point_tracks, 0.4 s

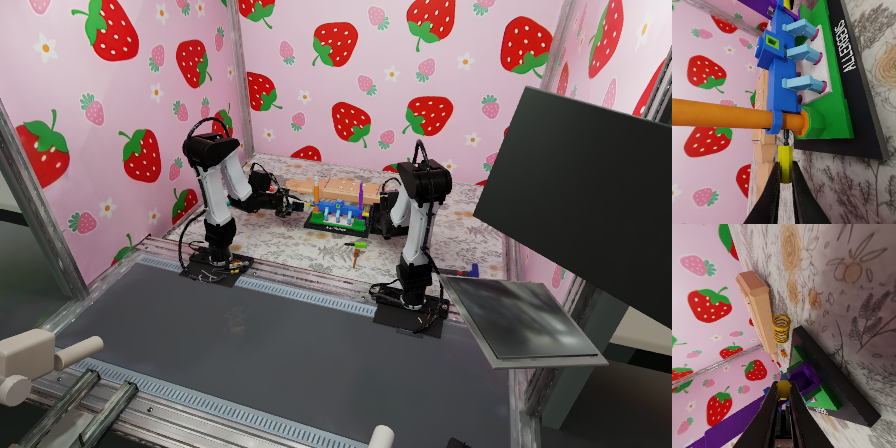R 123 -28 1442, -27 -15 95, -14 98 11, 13. L -119 -70 1497, 82 5 57, -14 98 11, 13. Camera 872, 0 -82 -58
0: (385.2, 220.7, 1.328)
1: (372.5, 211.1, 1.440)
2: (371.0, 220.6, 1.444)
10: (272.1, 201.6, 1.428)
11: (302.0, 208.9, 1.499)
12: (303.2, 199.7, 1.495)

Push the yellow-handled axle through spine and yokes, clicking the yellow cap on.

0: (384.8, 219.9, 1.327)
1: (371.1, 211.9, 1.439)
2: (370.2, 217.6, 1.442)
10: (273.4, 201.8, 1.429)
11: (303.5, 207.2, 1.498)
12: (304.2, 201.6, 1.496)
